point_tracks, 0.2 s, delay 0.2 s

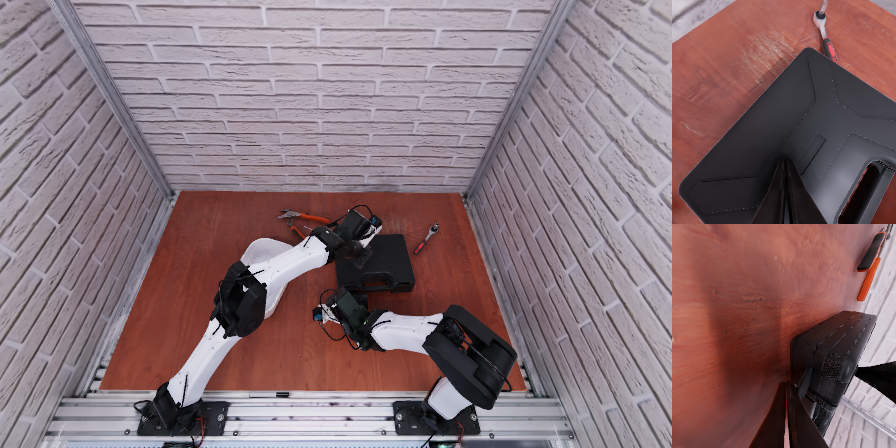R 51 231 929, -3 -11 99, -3 -99 -11, 0. L 86 89 980, 41 17 90, 70 57 -43, 0. Camera 901, 2 -62 -79
0: (357.2, 318.8, 0.810)
1: (353.4, 305.7, 0.930)
2: (353.2, 299.1, 0.928)
10: (349.2, 248.9, 0.873)
11: (366.0, 254.6, 0.976)
12: (361.3, 250.7, 0.985)

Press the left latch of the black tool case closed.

0: (356.0, 303.7, 0.797)
1: (351.1, 290.2, 0.917)
2: (351.1, 283.7, 0.914)
10: (345.2, 256.2, 0.883)
11: (361.5, 262.2, 0.987)
12: (356.9, 258.2, 0.996)
